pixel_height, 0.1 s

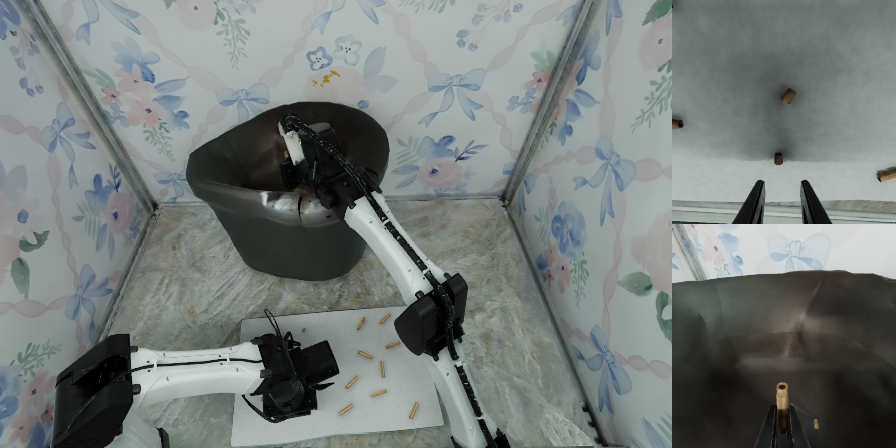R -123 528 647, -52 38 77, 83 1 56, 6. L -120 837 228, 2 100 1, 99 -3 15, 25. Camera 876, -3 75 66, 100 4 0

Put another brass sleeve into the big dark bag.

R288162344503500501494 L295409038499500503501
